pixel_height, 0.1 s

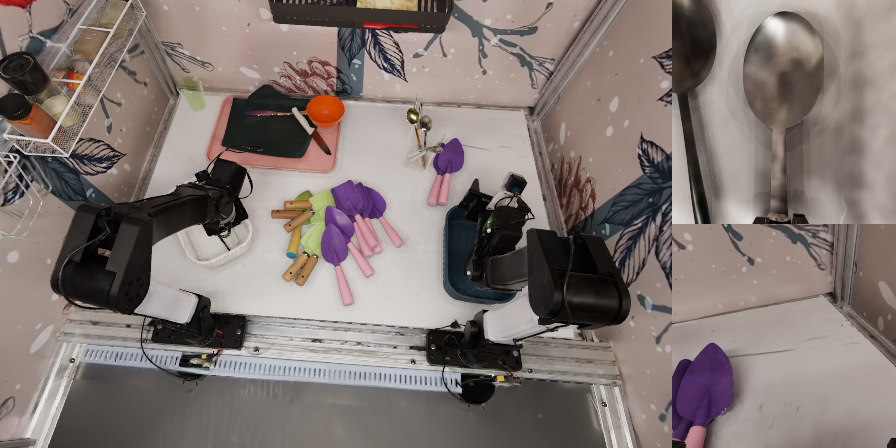R 386 720 460, 32 18 93, 94 7 -33, 88. L -276 812 425, -21 92 33, 86 2 51, 9. Camera 843, 1 89 45, 100 -1 0

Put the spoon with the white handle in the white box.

R494190124 L226220032500500500515
